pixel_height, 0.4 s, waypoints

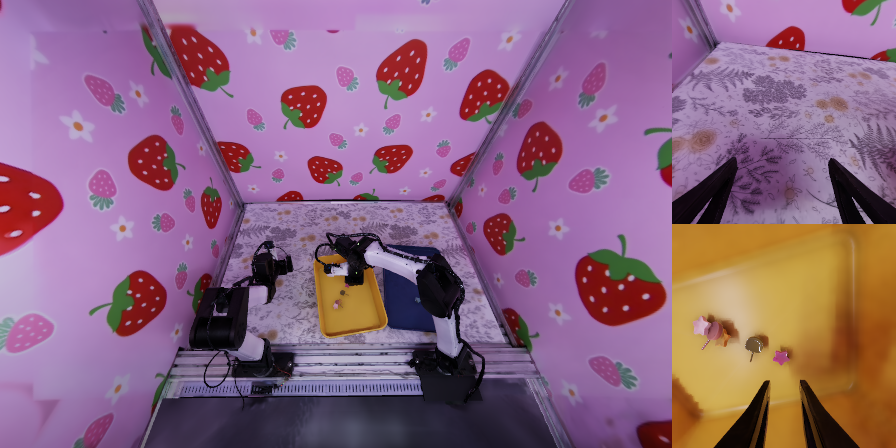R 60 831 386, -11 99 2, 7 -1 100, 31. L -249 825 485, -2 51 86, 100 -7 6, 93. Camera 889, 0 78 63, 100 0 0

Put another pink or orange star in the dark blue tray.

R350282052497498501501 L278258064500500500500
